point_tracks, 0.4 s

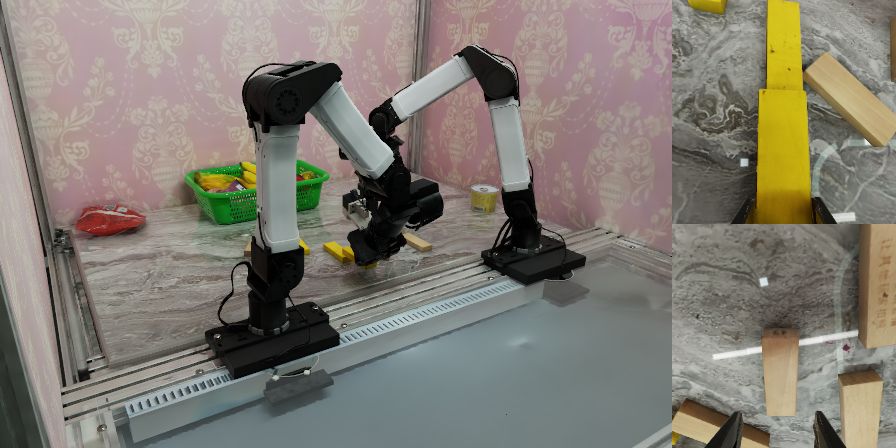R 108 -9 1241, 0 94 35, 95 -12 30, 44. L 61 70 1071, -21 49 84, 86 -31 40, 30. Camera 492, -1 -93 -36
0: (382.8, 171.3, 1.198)
1: (369.0, 221.9, 1.231)
2: (393.6, 218.8, 1.250)
10: (382.9, 230.1, 0.970)
11: (376.0, 254.2, 1.081)
12: (355.7, 262.5, 1.061)

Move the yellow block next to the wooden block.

0: (382.9, 172.3, 1.199)
1: (369.0, 222.9, 1.232)
2: (394.0, 219.7, 1.251)
10: (383.2, 236.2, 0.976)
11: (373.4, 261.1, 1.084)
12: (358.7, 267.3, 1.069)
